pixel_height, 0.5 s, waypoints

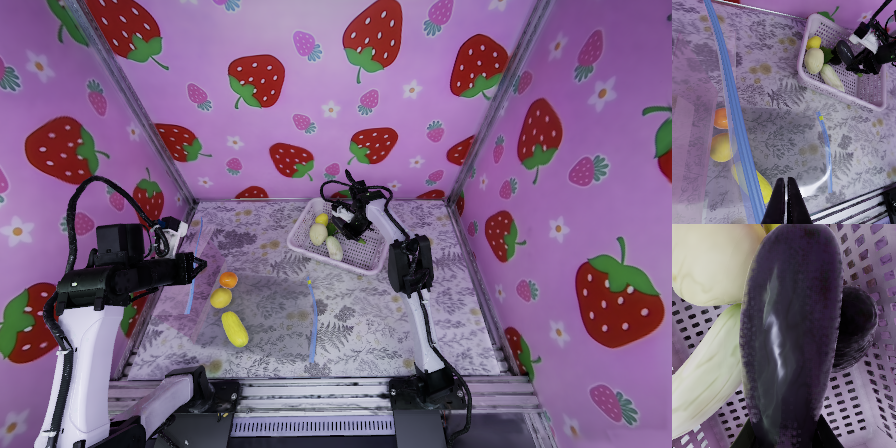R 53 820 614, -25 95 19, 66 3 75, 29. L -328 581 345, 35 72 60, 93 -34 -13, 3. Camera 900, 0 78 63, 100 0 0

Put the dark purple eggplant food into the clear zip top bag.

R353228131496508500471 L201264319500500500497
